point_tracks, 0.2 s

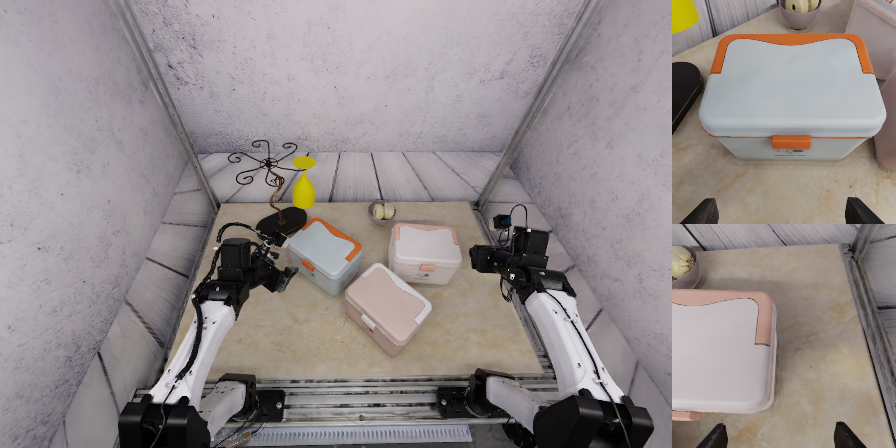R 416 80 797, 3 -15 99, 100 4 -3, 62. L -144 112 798, 49 -13 86, 80 47 -38, 69. Camera 900, 1 -65 -76
0: (507.6, 264.8, 0.679)
1: (468.9, 251.6, 0.798)
2: (498.2, 253.0, 0.796)
10: (253.6, 275.9, 0.694)
11: (296.7, 272.3, 0.781)
12: (273.8, 255.6, 0.814)

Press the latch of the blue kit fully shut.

0: (507.7, 264.9, 0.679)
1: (468.8, 251.6, 0.798)
2: (498.2, 253.0, 0.796)
10: (250.3, 275.4, 0.677)
11: (295.5, 273.3, 0.762)
12: (272.5, 255.8, 0.798)
